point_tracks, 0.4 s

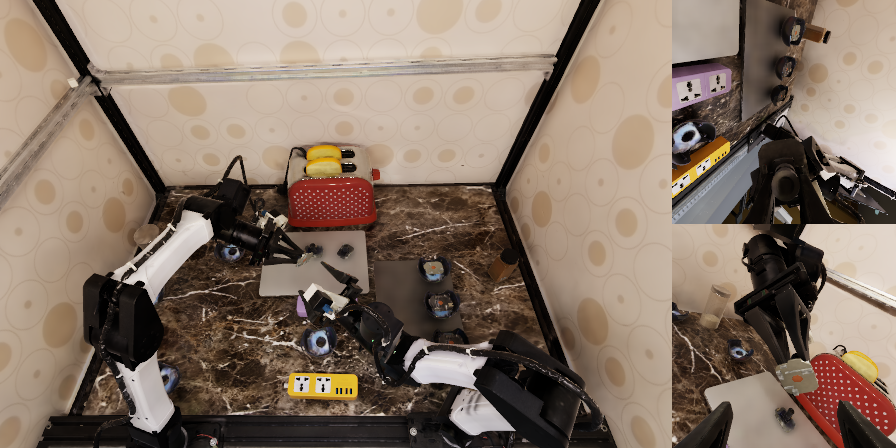R -46 122 771, -70 -59 41, 62 -78 -5, 76. L -92 70 806, 90 38 22, 43 -71 -55, 18. Camera 903, -3 -61 -79
0: (355.0, 318.9, 0.722)
1: (301.2, 297.3, 0.774)
2: (328.7, 263.1, 0.769)
10: (244.3, 235.3, 0.780)
11: (298.3, 249.5, 0.795)
12: (292.0, 260.6, 0.816)

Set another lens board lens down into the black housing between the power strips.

0: (347.1, 309.1, 0.724)
1: (294.7, 284.4, 0.773)
2: (323.7, 252.1, 0.765)
10: (243.2, 236.6, 0.769)
11: (297.1, 252.4, 0.781)
12: (293.7, 259.8, 0.794)
